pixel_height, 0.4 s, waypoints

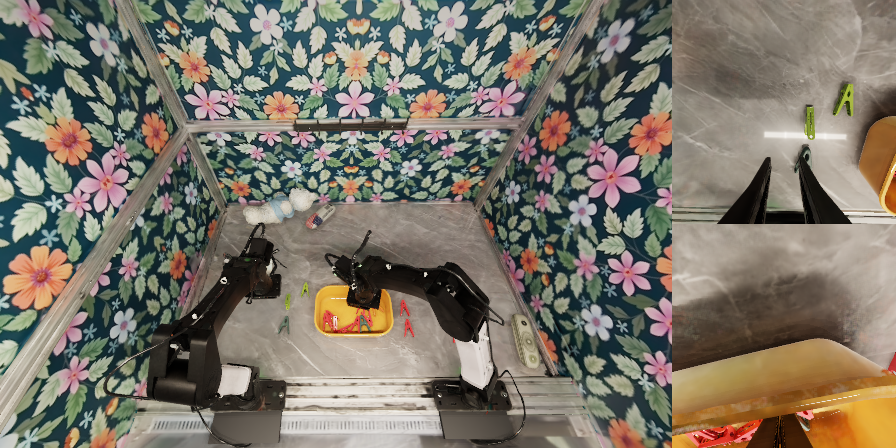R 82 876 363, 6 100 5, 97 -4 -25, 0. L -222 801 376, 0 98 19, 100 0 3, 27. Camera 904, -1 77 63, 100 1 0

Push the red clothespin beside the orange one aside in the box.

R361301048522500512528 L270293103501499502501
